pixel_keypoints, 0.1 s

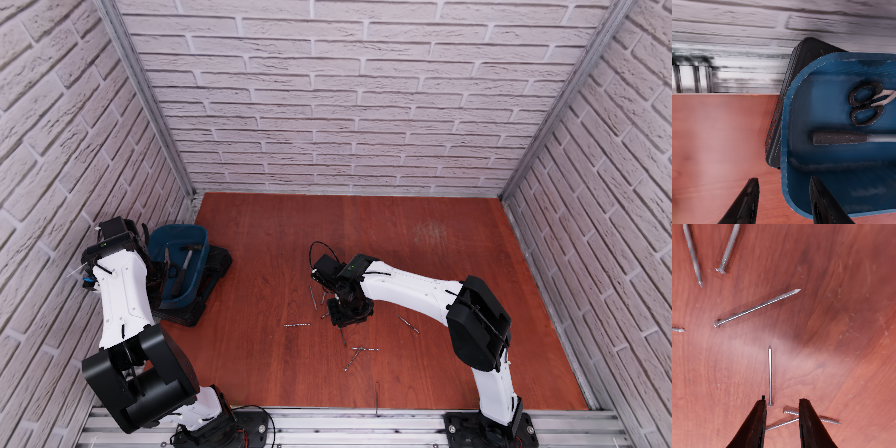R 29 255 864, -6 62 78, 96 -19 22, 22. L -430 170 774, -24 51 83, -2 -85 52, 36. Camera 887, 3 -63 -78

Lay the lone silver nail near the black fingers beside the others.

R508628500498661500514655498 L306579500322589502316627497
